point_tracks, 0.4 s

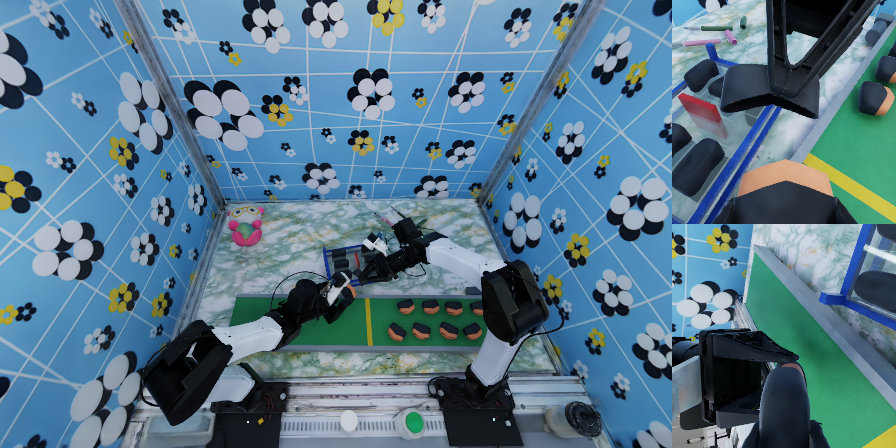R 86 162 828, -85 46 25, 43 33 84, 24. L 28 215 834, 75 -13 65, 58 62 -54, 52. Camera 893, -1 -63 -77
0: (400.4, 260.4, 0.798)
1: (361.8, 276.3, 0.810)
2: (366.8, 278.7, 0.847)
10: (313.6, 307.8, 0.756)
11: (352.4, 303.8, 0.815)
12: (338.3, 285.9, 0.853)

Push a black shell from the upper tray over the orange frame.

0: (400.2, 260.9, 0.801)
1: (362.7, 277.7, 0.816)
2: (366.1, 279.2, 0.842)
10: (316.1, 304.1, 0.756)
11: (353.4, 298.3, 0.818)
12: (342.0, 284.1, 0.849)
